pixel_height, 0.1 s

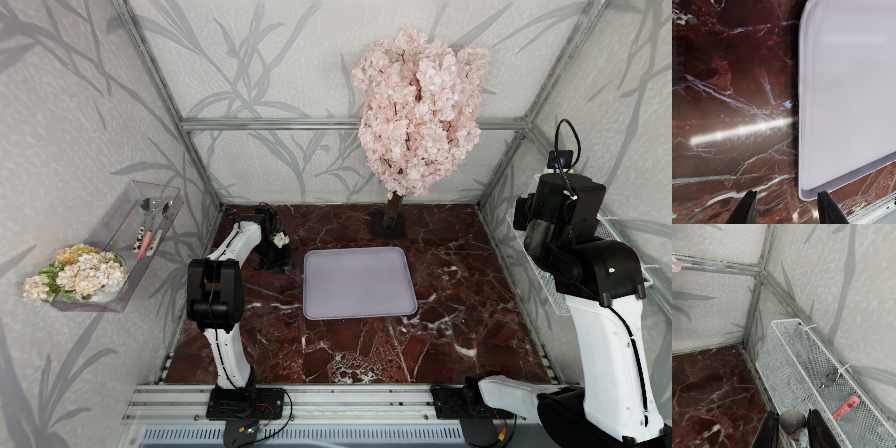R 426 394 386, 58 27 76, 80 -36 -48, 17. L -165 801 468, 38 92 -3, 92 -38 2, 38. Camera 890, 0 77 64, 100 1 0

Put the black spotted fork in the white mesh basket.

R582190541524517508483 L292274079493501491499
